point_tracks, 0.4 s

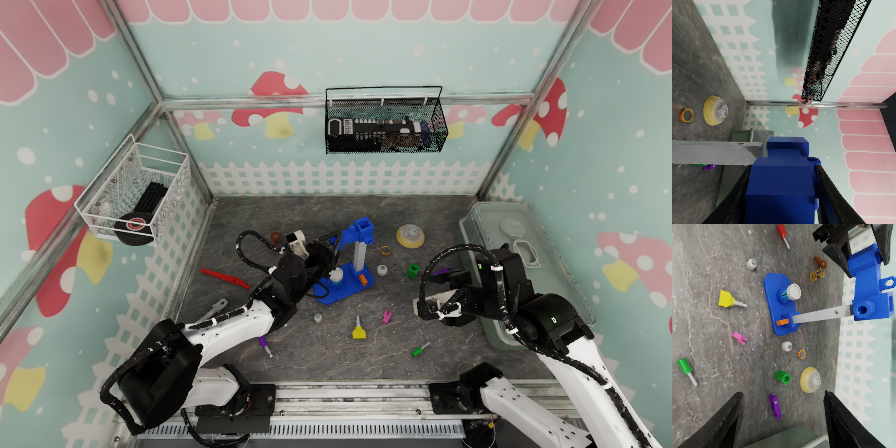R 217 159 664, -54 7 84, -13 -99 0, 61. L 4 44 769, 59 -62 52, 0 -64 -77, 43. Camera 883, 0 -63 -78
0: (479.8, 301.0, 0.563)
1: (432.1, 310.4, 0.664)
2: (427.7, 275.5, 0.664)
10: (309.2, 272.4, 0.707)
11: (337.7, 233.3, 0.745)
12: (337.7, 247.2, 0.793)

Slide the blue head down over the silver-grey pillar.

0: (480.0, 300.9, 0.563)
1: (432.2, 310.3, 0.663)
2: (427.8, 275.3, 0.663)
10: (308.5, 273.3, 0.712)
11: (336.9, 235.9, 0.754)
12: (337.0, 246.8, 0.792)
